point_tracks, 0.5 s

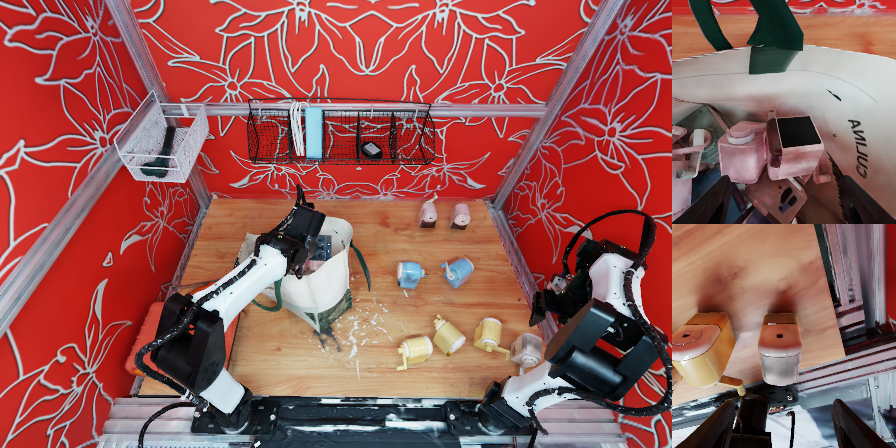R 522 254 758, -8 77 63, 91 31 -26, 69. L -65 61 874, 12 2 99, 99 3 -12, 77. Camera 880, 0 -65 -76
0: (576.9, 297.2, 0.683)
1: (529.4, 320.6, 0.770)
2: (569.0, 335.1, 0.747)
10: (303.5, 248.3, 0.754)
11: (329.9, 246.2, 0.868)
12: (296.1, 245.0, 0.879)

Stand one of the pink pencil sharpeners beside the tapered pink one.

0: (577.0, 297.2, 0.682)
1: (529.2, 320.4, 0.770)
2: (569.3, 335.2, 0.746)
10: (310.6, 253.2, 0.793)
11: (335.3, 251.1, 0.906)
12: (302.7, 249.7, 0.918)
